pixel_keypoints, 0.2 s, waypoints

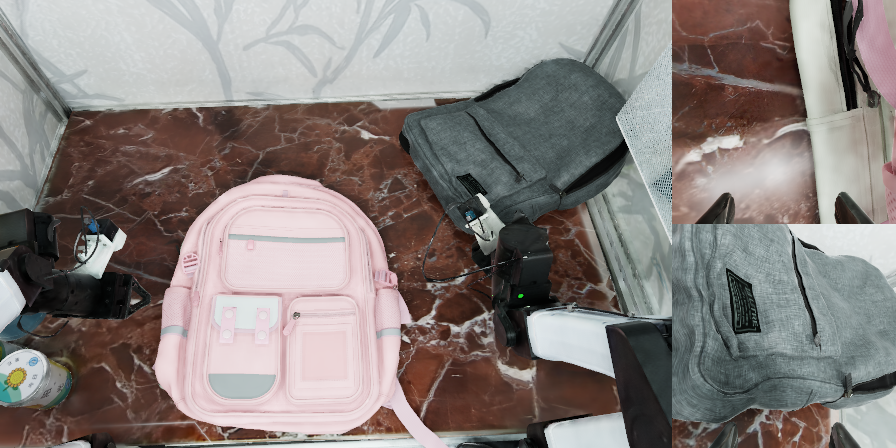R 295 1 794, 25 -56 79, 68 -48 -56, 52. L -338 123 754, 30 22 93, 95 -4 -30, 55. Camera 789, -2 -48 -87

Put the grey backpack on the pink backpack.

R675539504657478492696462497 L232617508317628495283607510
